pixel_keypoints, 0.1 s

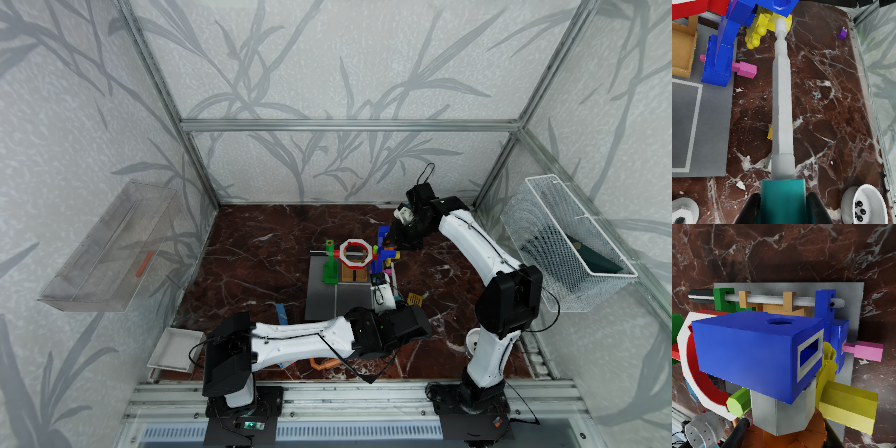R 169 68 861, -48 44 75, 87 33 36, 37. L 161 215 733, 38 -15 91, 87 -29 -40, 23. Camera 894, 0 -64 -77

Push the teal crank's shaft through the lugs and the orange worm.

R580508499551530507556533492 L551653500564619506557621493
